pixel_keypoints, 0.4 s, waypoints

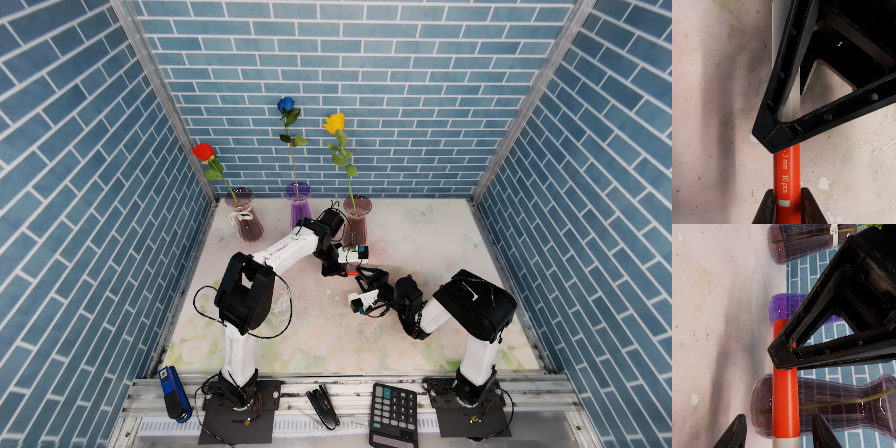R 78 165 903, -71 -43 55, 1 -79 -61, 40. L 26 157 898, 45 60 66, -2 75 -66, 14. Camera 888, 1 -64 -77

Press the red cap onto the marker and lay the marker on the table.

R554605503525583509527561503 L488541505504572514504565503
